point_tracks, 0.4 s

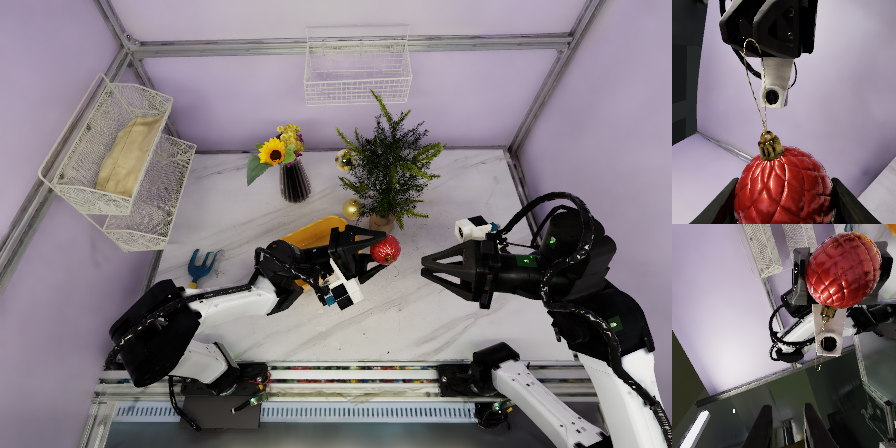R 145 66 533, -97 -5 25, 12 76 64, 20. L 88 46 645, 94 -20 -29, 34 73 59, 56. Camera 908, -3 -53 -85
0: (516.5, 274.1, 0.503)
1: (431.2, 258.1, 0.521)
2: (429.9, 275.8, 0.546)
10: (323.4, 260.1, 0.679)
11: (388.6, 262.5, 0.667)
12: (378.0, 234.0, 0.622)

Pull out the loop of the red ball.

0: (559.1, 276.0, 0.464)
1: (482.2, 221.5, 0.522)
2: (477.7, 239.7, 0.550)
10: (362.4, 280.7, 0.737)
11: (416.7, 266.3, 0.760)
12: (401.8, 237.8, 0.751)
